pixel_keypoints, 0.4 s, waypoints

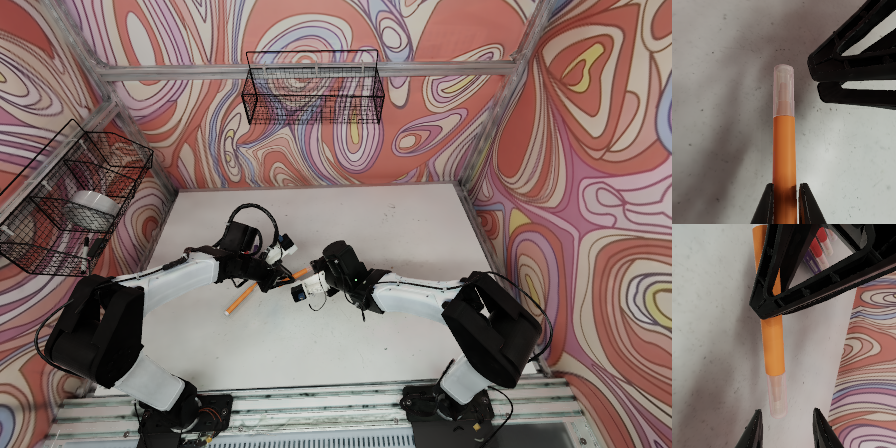R -56 123 790, -56 -6 83, -30 -91 -27, 32. L -132 150 797, 68 31 66, 50 46 -74, 14. Camera 792, -1 -63 -78

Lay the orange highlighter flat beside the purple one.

R524571510503593496494563512 L415572514449573551444569532
